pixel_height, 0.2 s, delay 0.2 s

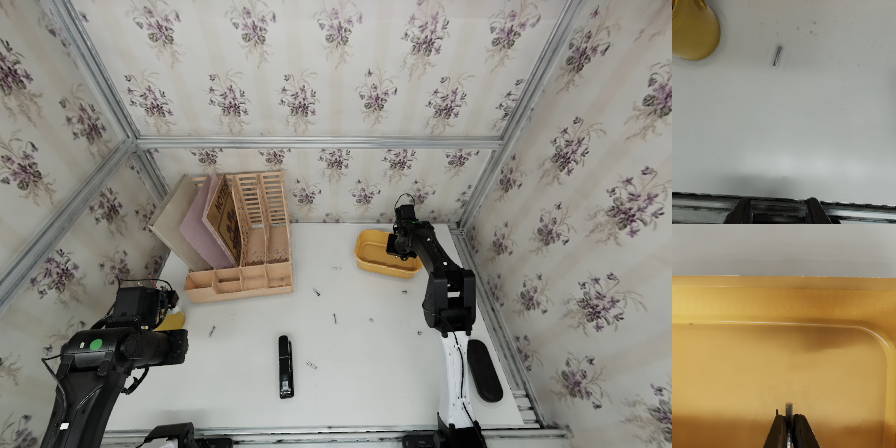R 235 828 633, 2 92 38, 98 7 -21, 3. L -345 672 238, -4 94 33, 100 1 9, 28. Camera 883, 1 73 68, 100 -2 0

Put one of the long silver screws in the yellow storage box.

R395254035501495503497 L177348211
